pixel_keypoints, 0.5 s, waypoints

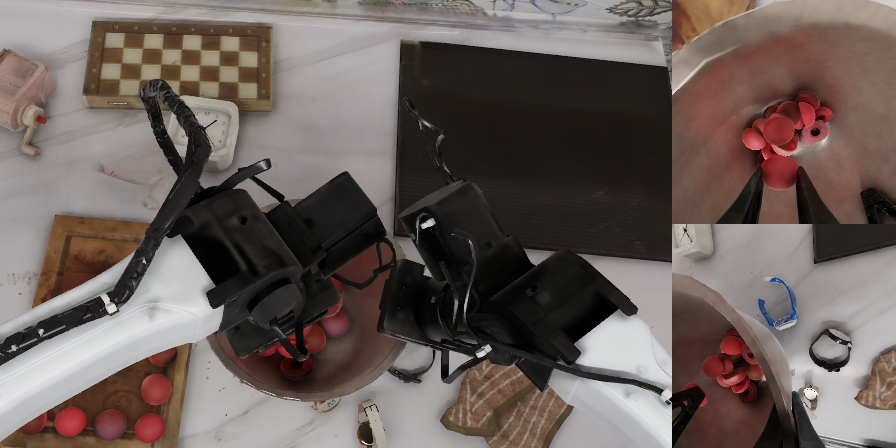R 63 85 747, -34 11 93, 91 30 30, 8. L -52 84 734, 3 25 97, 86 -50 10, 28. Camera 863, 8 -42 -90

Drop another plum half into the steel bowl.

R624626500555623502573631498 L431600497465612497427647498
